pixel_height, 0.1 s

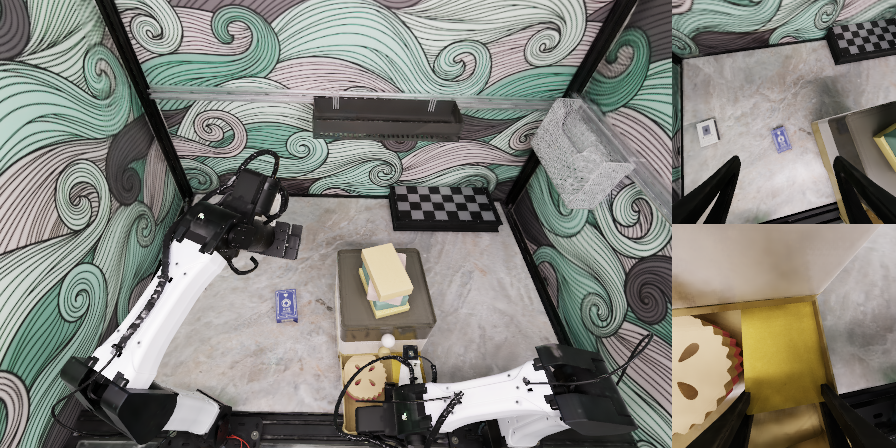R 183 828 227, 18 83 53, 98 -14 -10, 60. L -115 573 456, 17 80 57, 97 -4 -22, 92. Camera 877, 2 75 66, 100 -2 0

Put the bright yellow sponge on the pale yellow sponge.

R419405075492504498494 L275239305500500500501
